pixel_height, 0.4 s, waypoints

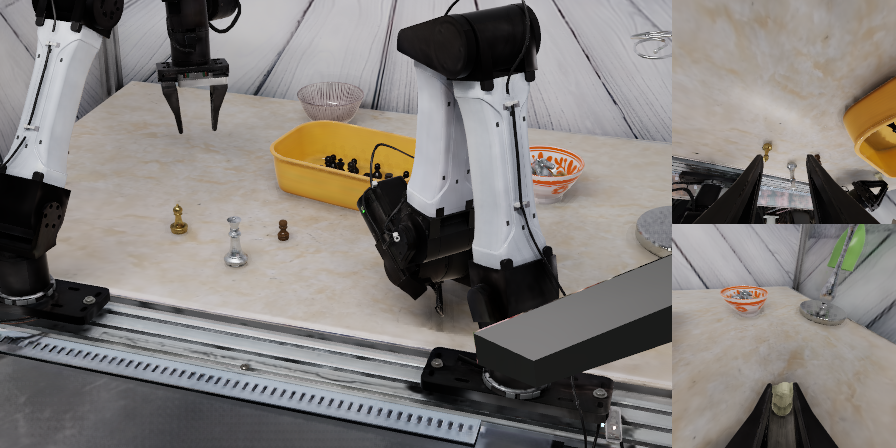R 214 694 1230, 72 26 65, 69 -9 -72, 23. L -206 621 1479, 4 98 -18, 98 0 21, 43. Camera 731, 0 47 88, 100 0 0

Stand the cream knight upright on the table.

R497238048516503500477 L197123110500500500501
